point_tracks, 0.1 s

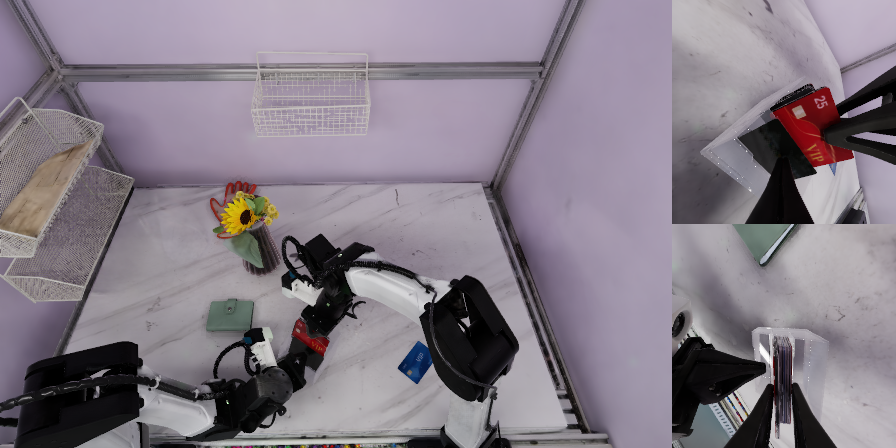R -46 227 840, -36 68 64, 54 -41 74, 16. L -75 290 842, 44 -24 86, 68 -54 -50, 0. Camera 882, 0 -63 -78
0: (334.7, 298.1, 0.763)
1: (309.7, 334.4, 0.827)
2: (319.5, 324.2, 0.853)
10: (268.4, 392.2, 0.738)
11: (304.3, 356.5, 0.837)
12: (298.4, 359.9, 0.847)

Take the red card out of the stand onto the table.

0: (335.6, 297.4, 0.771)
1: (313.5, 331.6, 0.839)
2: (318.8, 326.0, 0.854)
10: (267.3, 394.1, 0.739)
11: (303.6, 359.5, 0.838)
12: (297.5, 362.8, 0.848)
